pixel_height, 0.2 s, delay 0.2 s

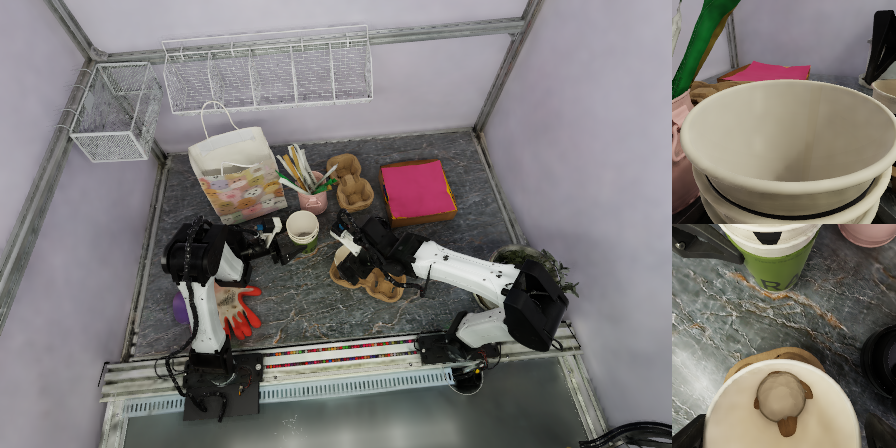R 21 858 385, -45 82 35, 61 0 79, 92. L -132 896 470, 94 4 34, 34 -2 -94, 77. Camera 979, -2 87 49, 100 2 0

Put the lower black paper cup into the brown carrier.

R346244184497486496501 L298236083500500500499
